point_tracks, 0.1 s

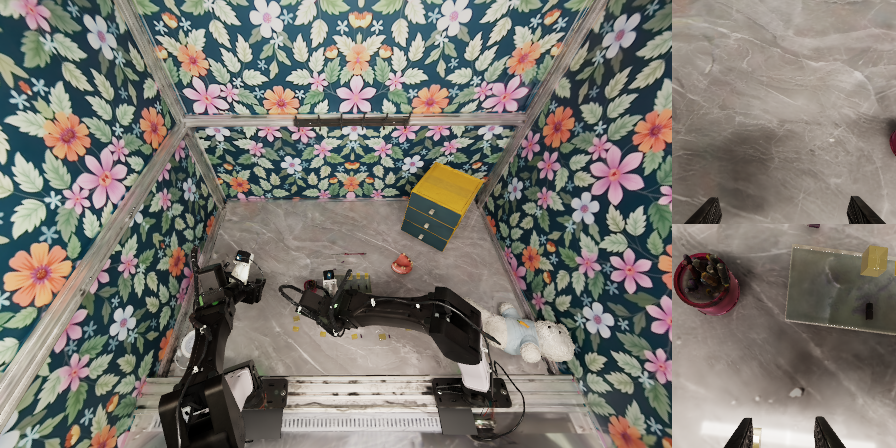R -13 260 861, -6 15 99, 99 -10 7, 34. L -262 175 866, 20 -16 97, 97 19 -17, 69. Camera 906, -1 -63 -78
0: (333.7, 313.4, 0.742)
1: (323.2, 308.0, 0.859)
2: (340.3, 305.8, 0.863)
10: (231.4, 295.1, 0.750)
11: (266.1, 282.6, 0.858)
12: (240.1, 276.3, 0.873)

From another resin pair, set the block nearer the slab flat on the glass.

0: (328.1, 322.3, 0.735)
1: (319.2, 318.5, 0.850)
2: (336.4, 316.7, 0.853)
10: (231.4, 295.0, 0.750)
11: (266.1, 282.5, 0.858)
12: (240.1, 276.2, 0.873)
